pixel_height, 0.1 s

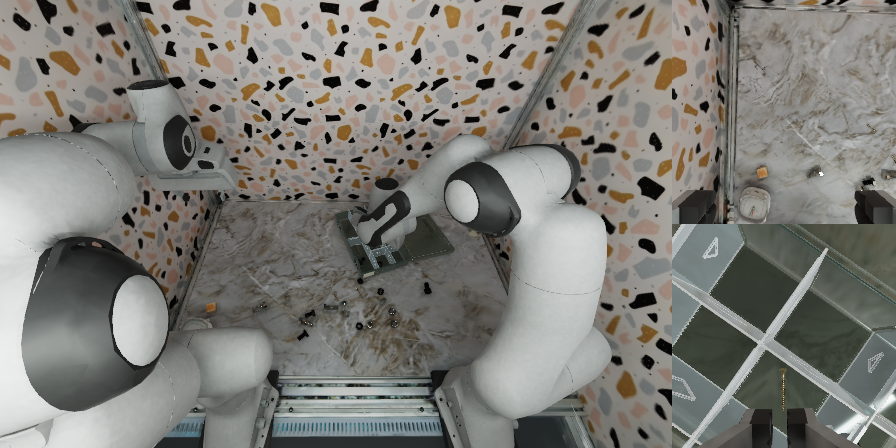R 156 829 626, 0 100 2, 81 1 -58, 8. L -338 511 521, 0 100 0, 100 0 3, 78. Camera 894, 1 76 65, 100 -1 0

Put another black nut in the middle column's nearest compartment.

R377241094501494498509 L203197382500500500500
